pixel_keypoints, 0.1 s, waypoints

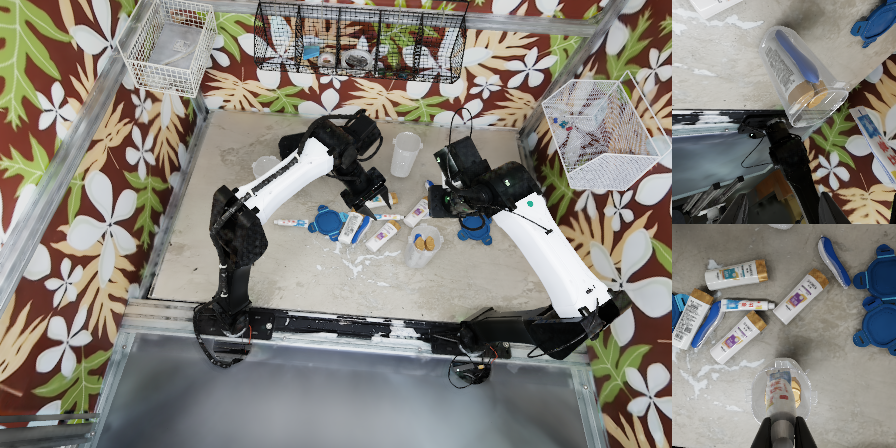R 237 -43 795, -5 5 100, 100 -2 5, 15. L 106 -33 831, 58 61 54, 78 -62 -13, 40. Camera 944, 2 -47 -88

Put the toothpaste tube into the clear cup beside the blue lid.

R626466502600479502612479501 L517427501555467500534492500
